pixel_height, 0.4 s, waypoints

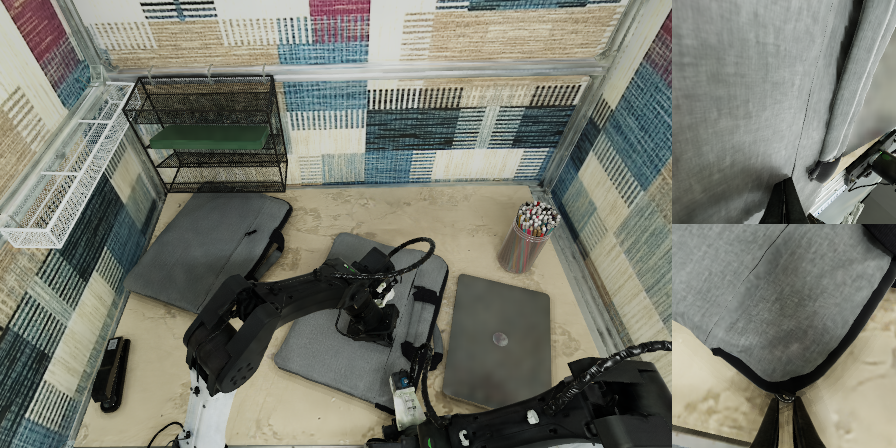R 106 853 207, -11 84 52, 98 0 20, 10. L 94 831 364, 49 85 -19, 83 -52 -19, 0. Camera 876, -2 77 64, 100 3 0

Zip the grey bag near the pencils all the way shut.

R394423026499545499490 L389342039502499502500
